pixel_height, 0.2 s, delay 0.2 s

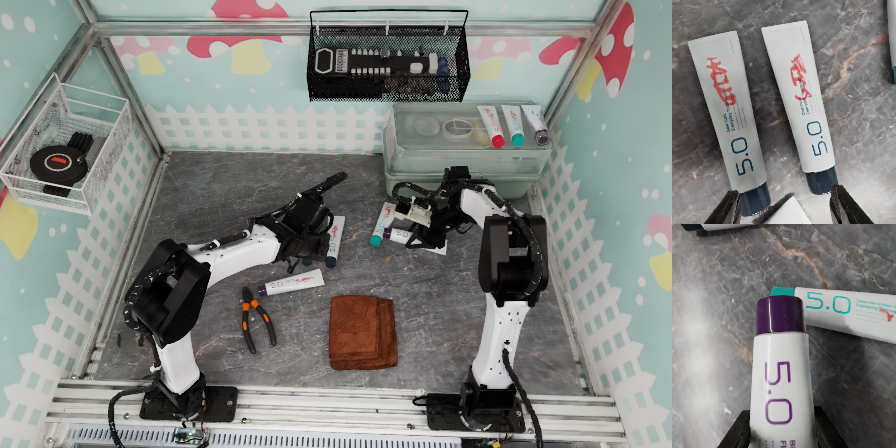R 194 911 568, -58 81 6, 25 11 96, 35. L -53 890 534, 21 86 46, 96 -8 -29, 48. Camera 970, 0 83 56, 100 0 0

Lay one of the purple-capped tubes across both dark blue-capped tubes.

R388230086504496501485 L308248101508533492501
